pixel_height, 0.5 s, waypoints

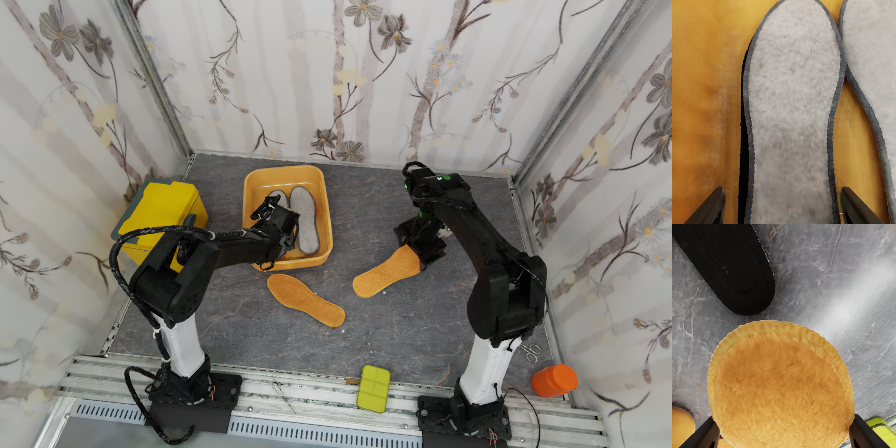R 207 760 432, -5 100 -5, 54 -1 -84, 78. L -166 853 549, -14 74 66, 99 7 13, 71. Camera 892, 2 82 57, 100 -2 0

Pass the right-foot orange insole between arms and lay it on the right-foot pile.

R413256132500500501483 L301236129496549498501
